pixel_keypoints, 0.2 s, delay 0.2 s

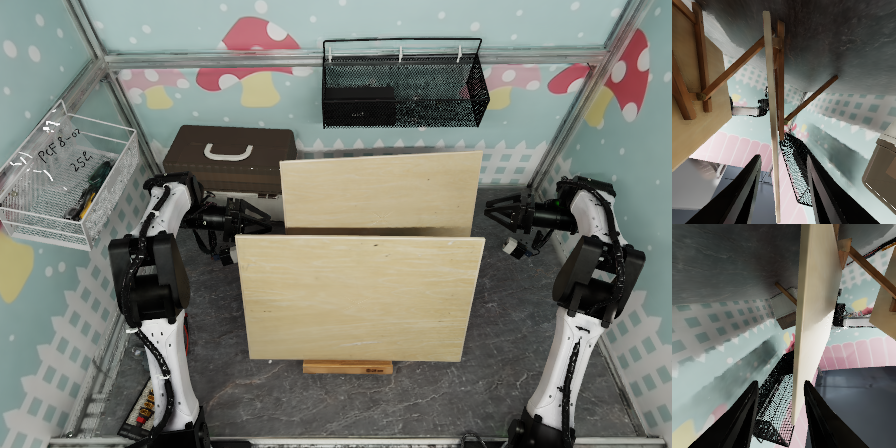R 370 -36 931, -91 -14 38, -40 38 -83, 47. L -162 -2 888, 96 10 27, -20 -45 87, 48. Camera 880, 0 -64 -77

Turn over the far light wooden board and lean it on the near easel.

R710488500655472497653484504 L377491501431489494432506499
